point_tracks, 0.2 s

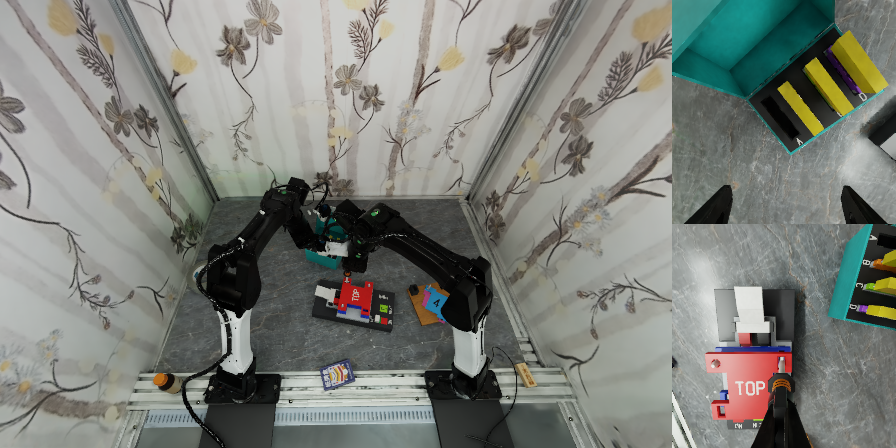R 38 127 820, -23 57 79, 19 -77 61, 8. L -107 42 937, 17 44 88, 49 74 -46, 78. Camera 908, 0 -63 -78
0: (360.8, 245.8, 0.726)
1: (348.0, 270.3, 0.812)
2: (349.5, 262.3, 0.829)
10: (294.0, 220.5, 0.831)
11: (311.2, 247.4, 0.915)
12: (298.7, 225.6, 0.960)

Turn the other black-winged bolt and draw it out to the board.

0: (361.1, 245.7, 0.725)
1: (348.8, 269.0, 0.813)
2: (349.9, 263.3, 0.826)
10: (294.0, 220.6, 0.831)
11: (311.2, 247.5, 0.915)
12: (298.7, 225.7, 0.960)
